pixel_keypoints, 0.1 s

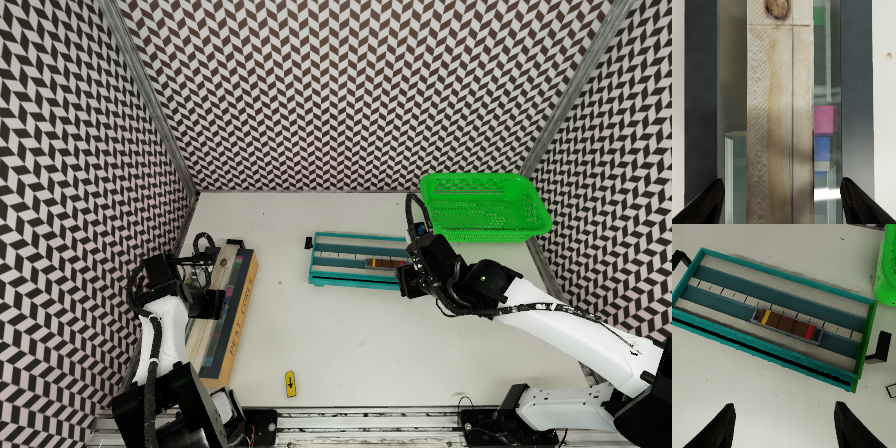R 173 109 774, -18 -2 98, 96 -21 17, 62. L -316 193 838, 3 21 98, 100 6 -4, 74. Camera 883, 1 -63 -77

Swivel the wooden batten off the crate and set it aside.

R600586500560576500591565499 L352620508391619508356615507
